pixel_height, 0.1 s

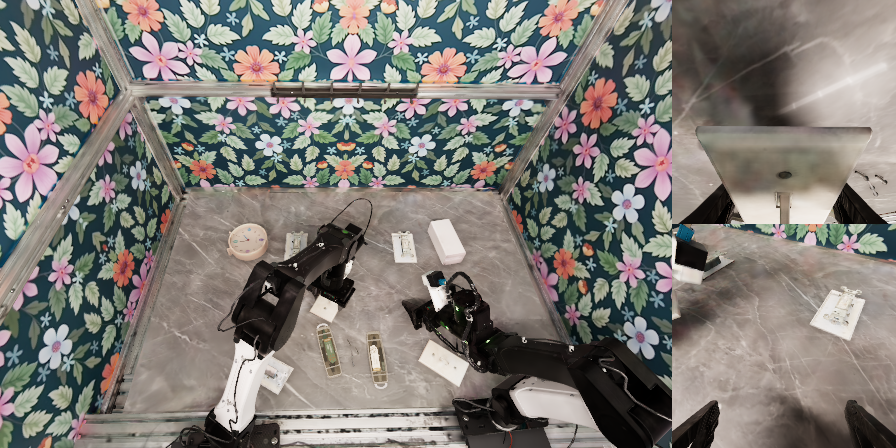R 236 845 417, -46 48 75, 86 1 52, 91. L -4 872 413, -7 99 -14, 89 0 -46, 66. Camera 923, 1 79 61, 100 -2 0

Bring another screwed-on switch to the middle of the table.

R420296078500500500501 L340300056498530501459
